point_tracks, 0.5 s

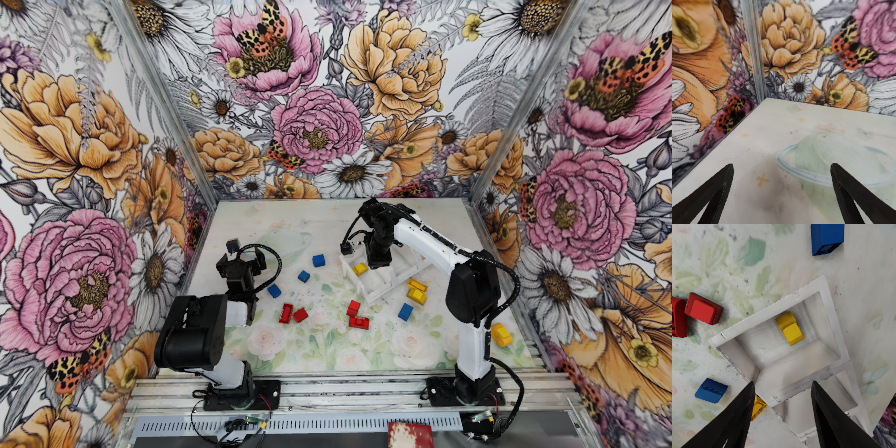R 118 115 905, -12 54 83, -8 -84 54, 56. L -314 95 917, -31 -59 75, 95 -24 20, 93. Camera 887, 0 -65 -76
0: (381.6, 241.1, 0.805)
1: (373.9, 269.9, 0.884)
2: (370.4, 248.8, 0.925)
10: (243.3, 279.6, 0.828)
11: (258.4, 248.4, 0.929)
12: (223.7, 257.2, 0.906)

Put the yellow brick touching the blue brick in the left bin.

0: (407.0, 257.3, 0.771)
1: (389.2, 277.3, 0.871)
2: (412.9, 262.0, 0.887)
